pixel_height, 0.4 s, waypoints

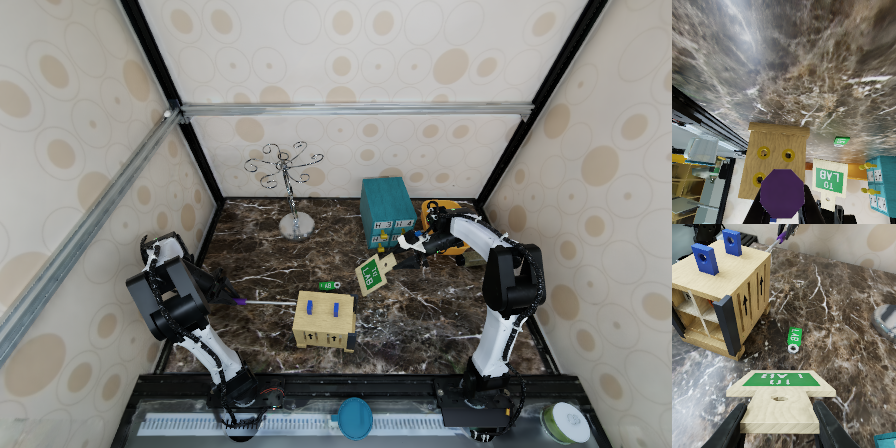R 180 714 462, -88 43 -17, -24 -10 97, 44. L -296 765 357, 64 76 -12, 6 10 99, 18. Camera 883, 0 76 65, 100 -1 0

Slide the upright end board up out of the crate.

R393267143489499499456 L234299119500500500482
